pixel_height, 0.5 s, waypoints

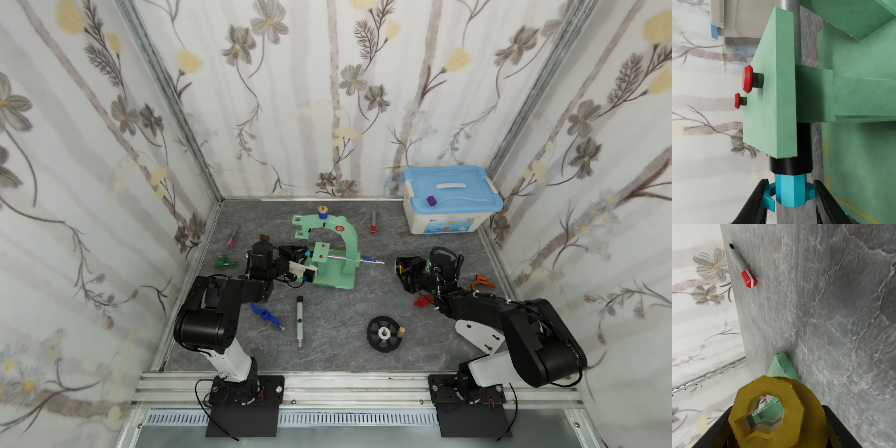R 217 812 473, -49 50 71, 12 85 -51, 53. L -109 793 517, 65 35 68, -9 92 -38, 30. Camera 897, 0 78 63, 100 0 0

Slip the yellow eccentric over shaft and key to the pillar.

R399265109515496514486 L305253105500501500487
